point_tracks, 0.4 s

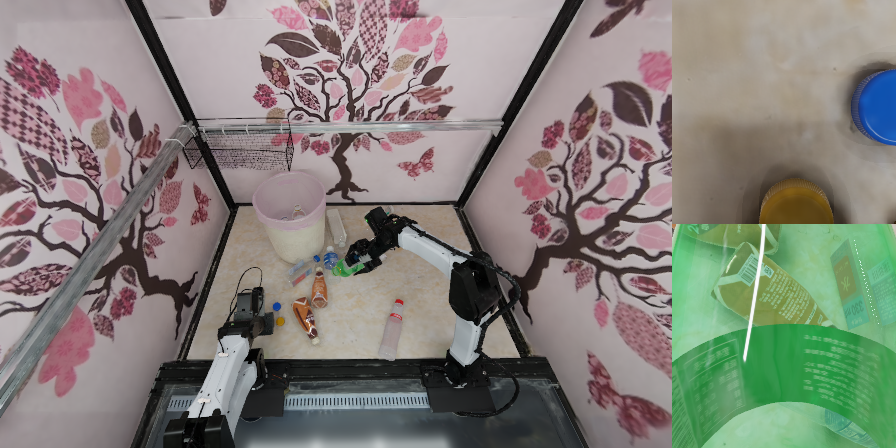R 57 143 846, -65 57 50, -50 -82 28, 57. L -255 345 858, -2 28 96, 100 -6 3, 42. Camera 897, -1 -64 -77
0: (377.6, 246.9, 0.785)
1: (358.2, 274.9, 0.835)
2: (346.6, 255.6, 0.857)
10: (253.2, 326.2, 0.743)
11: (272.6, 321.3, 0.859)
12: (254.9, 322.5, 0.857)

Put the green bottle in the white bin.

0: (377.6, 246.9, 0.785)
1: (357.5, 273.6, 0.836)
2: (347.3, 256.9, 0.855)
10: (252.8, 327.4, 0.707)
11: (276.3, 320.6, 0.823)
12: (254.6, 320.1, 0.825)
